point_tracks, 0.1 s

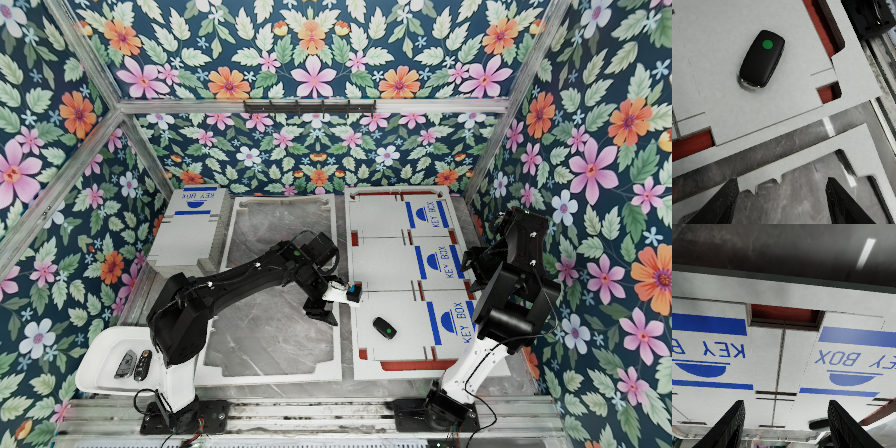R 368 154 875, -29 60 75, 11 80 -60, 61. L 5 231 827, 52 71 48, -35 69 -63, 65. Camera 916, 0 -62 -79
0: (497.0, 256.8, 0.785)
1: (463.0, 266.6, 0.899)
2: (473.5, 292.7, 0.851)
10: (312.7, 283.8, 0.769)
11: (332.2, 326.2, 0.800)
12: (343.4, 298.3, 0.854)

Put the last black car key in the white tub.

0: (497.0, 256.8, 0.785)
1: (463.0, 266.7, 0.898)
2: (473.4, 292.6, 0.851)
10: (331.7, 282.4, 0.775)
11: (346.4, 327.4, 0.800)
12: (362.4, 301.4, 0.848)
